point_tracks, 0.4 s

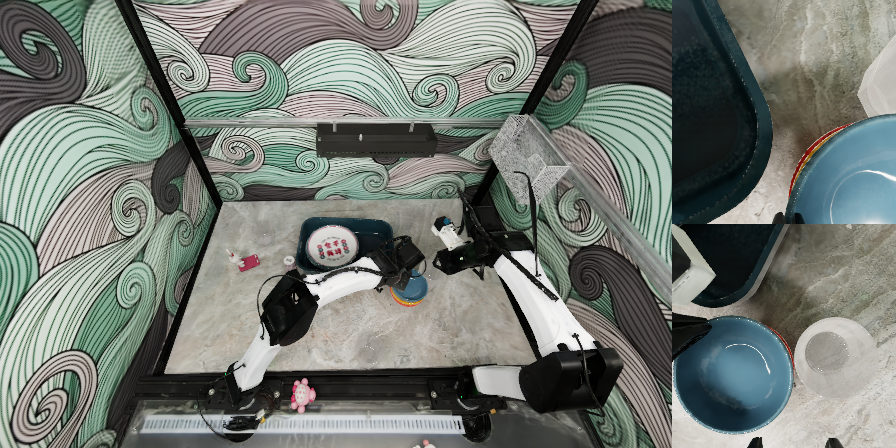R 302 111 787, -24 28 93, 91 -26 31, 31. L 186 163 879, 26 19 95, 86 39 -32, 5. Camera 884, 0 -65 -76
0: (469.5, 255.1, 0.676)
1: (433.6, 265.1, 0.779)
2: (447.6, 259.8, 0.795)
10: (390.8, 274.2, 0.766)
11: (397.3, 276.4, 0.875)
12: (389.9, 272.9, 0.884)

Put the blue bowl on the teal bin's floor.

0: (469.4, 255.0, 0.676)
1: (433.6, 265.0, 0.779)
2: (447.6, 259.7, 0.795)
10: (392.6, 270.0, 0.744)
11: (398.1, 272.4, 0.855)
12: (392.1, 269.7, 0.861)
